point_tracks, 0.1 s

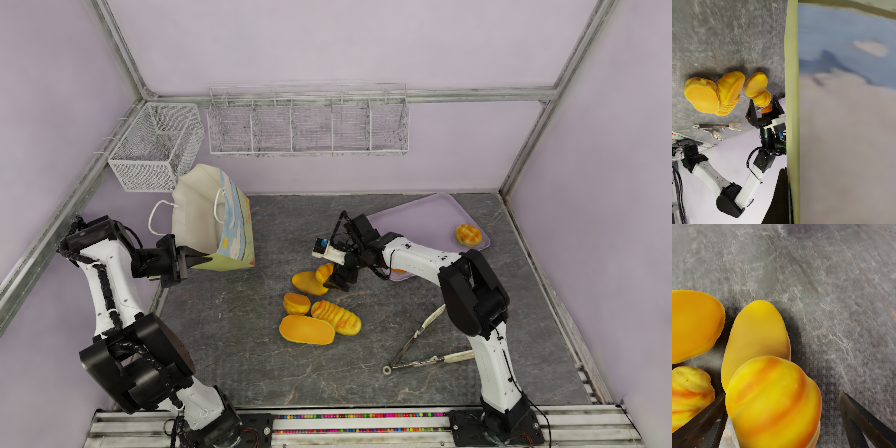R -15 139 963, -64 39 67, 19 -76 62, 90. L -299 79 752, 65 2 76, -25 -94 24, 2. Camera 881, 0 -64 -77
0: (358.8, 258.5, 0.883)
1: (326.8, 288.1, 0.929)
2: (334.4, 256.0, 0.998)
10: (147.9, 262.5, 0.661)
11: (204.2, 254.3, 0.755)
12: (205.7, 263.4, 0.749)

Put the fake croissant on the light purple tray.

0: (358.9, 262.7, 0.894)
1: (327.7, 292.7, 0.938)
2: (335.2, 260.4, 1.009)
10: (147.9, 262.5, 0.661)
11: (204.2, 254.6, 0.754)
12: (205.6, 263.1, 0.750)
